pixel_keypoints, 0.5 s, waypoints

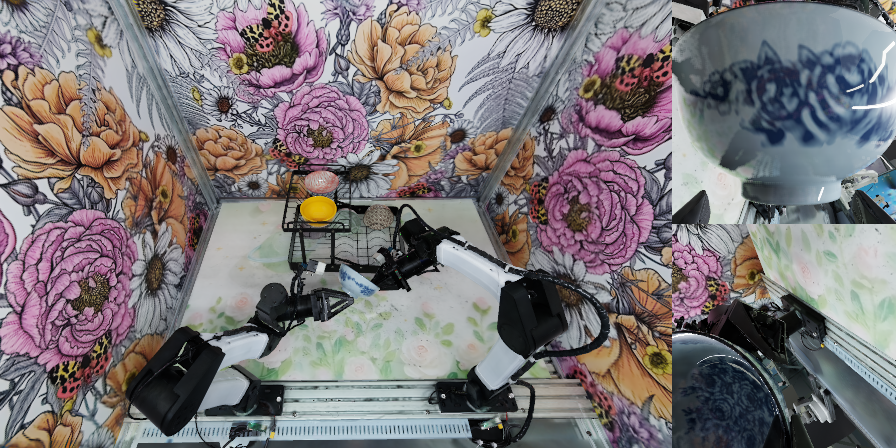R 96 169 763, -85 51 9, 49 74 45, 5. L 26 192 729, 99 -14 8, 7 -13 -99, 79. Camera 892, 0 -64 -77

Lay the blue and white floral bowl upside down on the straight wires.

R575560500535590501536597496 L465618498513610501509603492
